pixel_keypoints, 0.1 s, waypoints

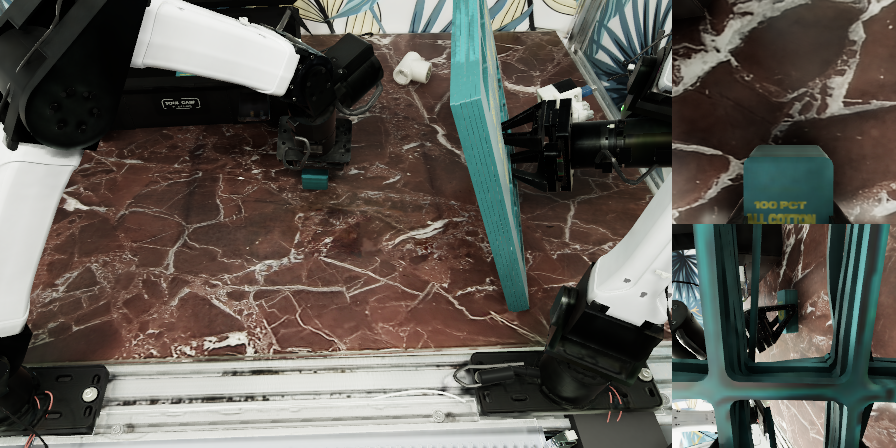R 209 -97 647, -88 -3 48, 37 60 71, 50. L -30 -96 773, -1 24 97, 100 5 -1, 38. Camera 563, 1 -62 -78

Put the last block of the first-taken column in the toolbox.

R764382500659379525662400478 L476327458494384464464382464
